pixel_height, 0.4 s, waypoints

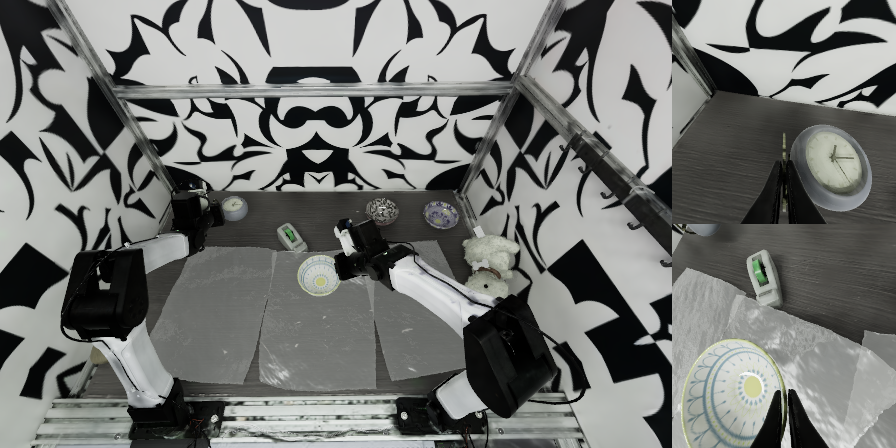R 12 677 397, -46 78 41, 86 28 43, 5. L -397 679 609, -10 47 88, 99 -5 14, 2. Camera 800, 0 78 63, 100 0 0

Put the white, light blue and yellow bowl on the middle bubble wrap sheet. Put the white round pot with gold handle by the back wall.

R335277088502501499495 L235202113496518502498
